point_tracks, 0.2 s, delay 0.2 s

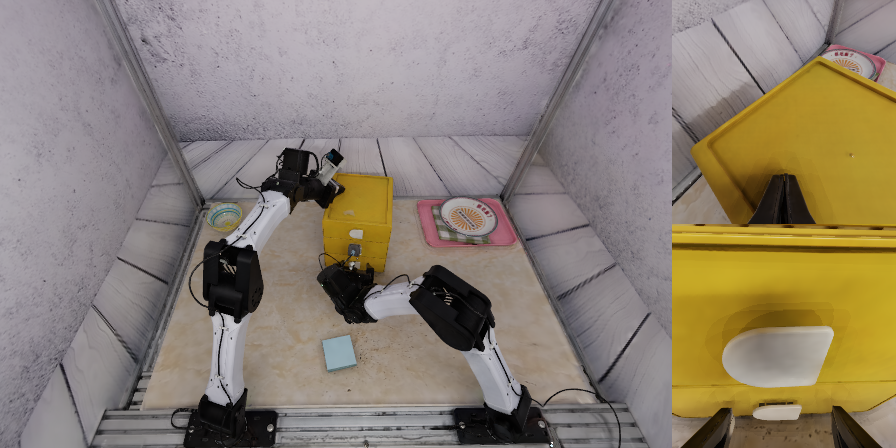R 58 125 977, 17 -43 89, 99 11 -14, 66. L 12 -102 941, 71 -8 70, 59 61 -53, 0. Camera 872, -1 -66 -75
0: (350.0, 289.8, 0.870)
1: (341.0, 263.7, 0.983)
2: (369.5, 267.3, 0.971)
10: (308.4, 188.9, 0.857)
11: (342.2, 190.7, 0.936)
12: (338.1, 186.9, 0.947)

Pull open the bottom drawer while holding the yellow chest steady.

0: (349.0, 289.1, 0.885)
1: (339.6, 264.1, 0.998)
2: (367.6, 267.0, 0.987)
10: (308.9, 191.0, 0.864)
11: (342.3, 193.5, 0.944)
12: (338.1, 189.8, 0.954)
